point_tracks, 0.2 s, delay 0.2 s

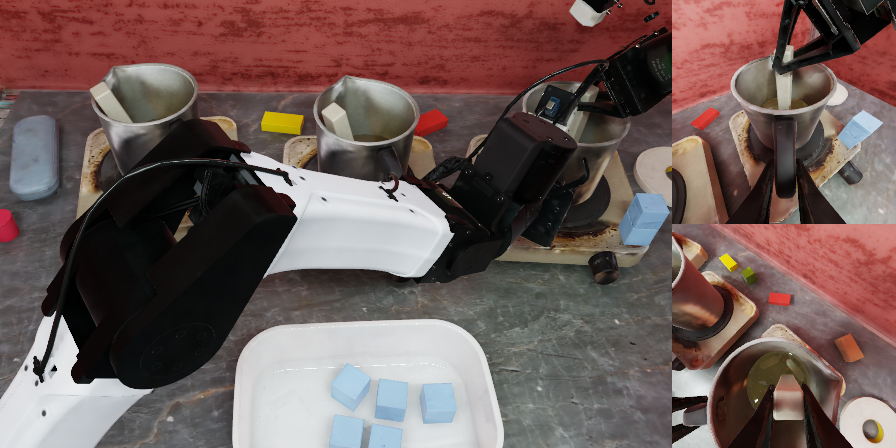R 296 -151 722, -45 15 88, 75 -48 46, 23. L 224 -50 691, 51 -29 81, 82 44 -37, 18. Camera 599, 2 -67 -74
0: (683.5, 56.5, 0.616)
1: (576.5, 102.9, 0.712)
2: (596.7, 89.0, 0.732)
10: (503.9, 208.4, 0.594)
11: (550.9, 186.9, 0.684)
12: (519.6, 173.3, 0.697)

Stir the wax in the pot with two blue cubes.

0: (690.5, 78.9, 0.591)
1: (585.5, 118.7, 0.694)
2: (595.7, 112.0, 0.703)
10: (504.0, 208.3, 0.594)
11: (543.6, 183.7, 0.687)
12: (526.9, 176.4, 0.694)
